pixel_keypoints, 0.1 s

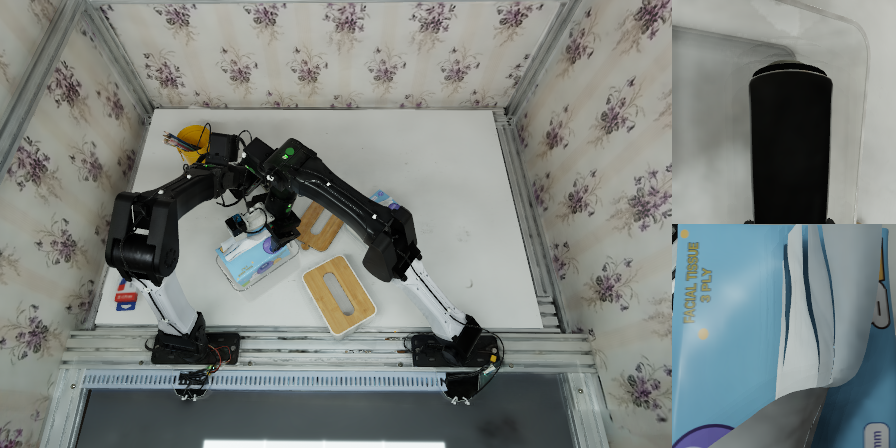R -158 29 892, -37 67 64, -62 -69 37, 74. L -207 -125 1072, 33 -10 94, 70 -64 -32, 26. Camera 965, -1 -46 -89

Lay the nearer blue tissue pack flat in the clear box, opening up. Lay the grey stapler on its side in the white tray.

R437481519436542543425518525 L398436523428425518423433513
